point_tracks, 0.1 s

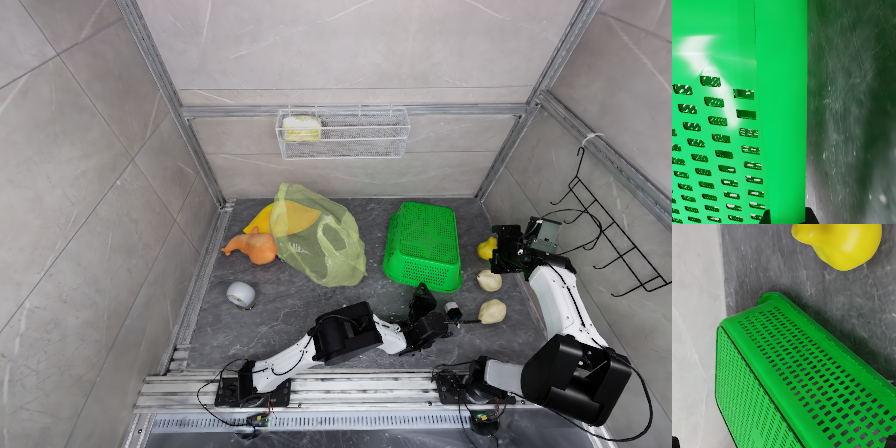R 479 64 825, 5 -12 99, 4 99 12, 90. L 283 208 892, 25 -64 72, -3 74 67, 13. Camera 883, 0 -64 -77
0: (518.1, 254.2, 0.706)
1: (494.2, 227.0, 0.819)
2: (493.1, 262.7, 0.832)
10: (421.6, 320.3, 0.805)
11: (421.0, 290.3, 0.903)
12: (423.4, 284.4, 0.881)

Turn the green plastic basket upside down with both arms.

0: (519.6, 257.9, 0.684)
1: (498.3, 230.4, 0.798)
2: (501.6, 267.1, 0.806)
10: (421.2, 321.1, 0.817)
11: (421.0, 289.7, 0.909)
12: (422.3, 286.3, 0.895)
